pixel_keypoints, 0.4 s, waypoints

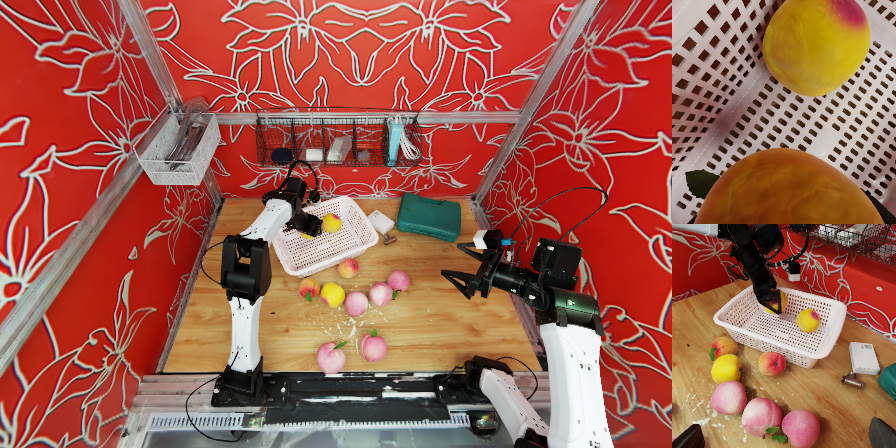R 280 85 638, -74 -26 62, 62 -60 50, 88. L -94 18 985, 26 34 90, 88 30 -37, 74. Camera 869, 0 -65 -76

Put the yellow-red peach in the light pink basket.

R676583500608577500627532500 L467499575485516576474509560
